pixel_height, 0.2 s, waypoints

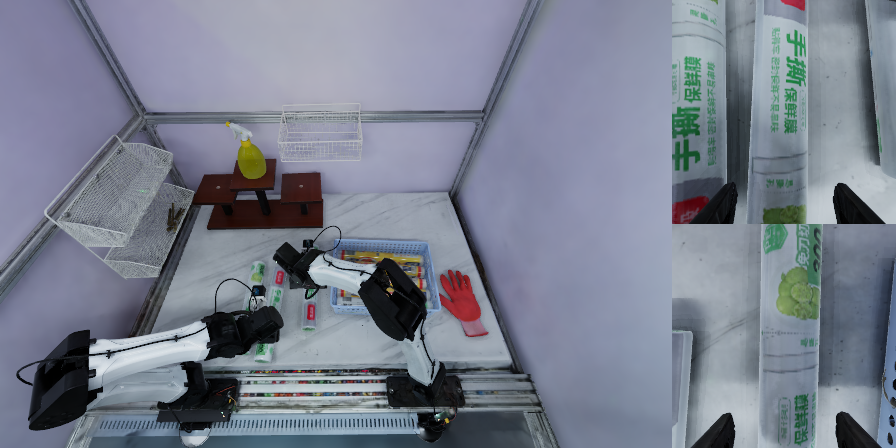R -95 821 434, -5 91 42, 100 4 3, 62. L -210 814 286, 6 86 51, 100 -6 -3, 62. Camera 884, -1 78 63, 100 1 0

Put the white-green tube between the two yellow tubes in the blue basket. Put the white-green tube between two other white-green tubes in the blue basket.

R310284029490501503501 L269330029489501498501
